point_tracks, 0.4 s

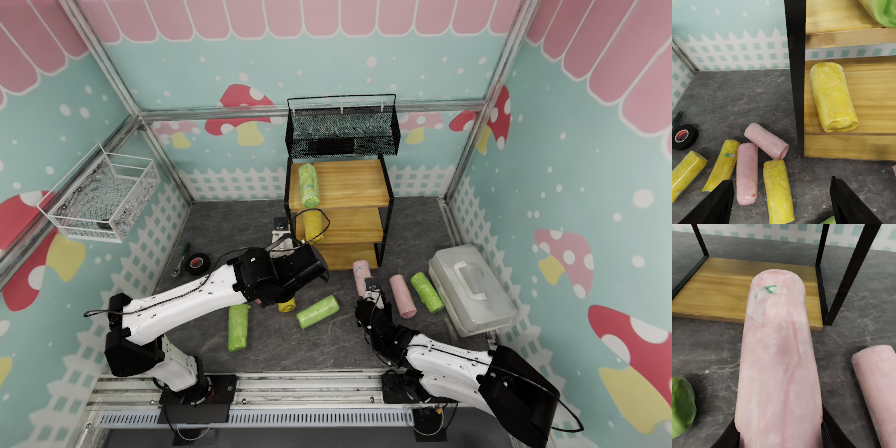R 100 229 869, -11 -35 93, 99 -14 6, 39. L -135 71 723, -14 -31 94, 99 -2 14, 68. Camera 893, -2 -64 -77
0: (377.2, 323.5, 0.758)
1: (358.6, 298.8, 0.868)
2: (377.2, 295.8, 0.871)
10: (282.5, 273.3, 0.610)
11: (301.4, 250.5, 0.729)
12: (267.0, 251.8, 0.717)

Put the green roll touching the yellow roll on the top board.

0: (375.9, 316.2, 0.774)
1: (365.1, 287.7, 0.879)
2: (371.4, 287.1, 0.880)
10: (268.8, 293.2, 0.616)
11: (287.7, 270.1, 0.738)
12: (253.1, 272.5, 0.722)
